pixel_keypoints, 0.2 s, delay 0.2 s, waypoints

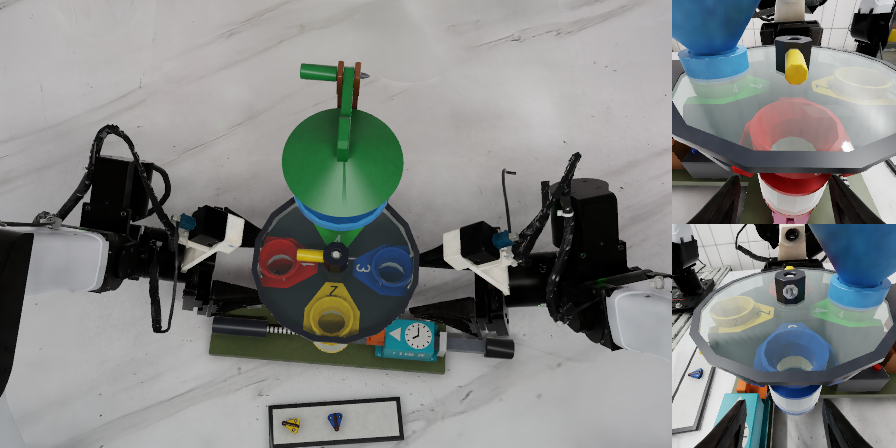R 96 68 810, -95 8 29, 6 -89 45, 54. L -77 52 837, 97 15 17, -7 91 -42, 62. Camera 853, 1 -41 -91

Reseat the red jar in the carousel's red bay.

R687573498575629501578529500 L333548496435626496444520496
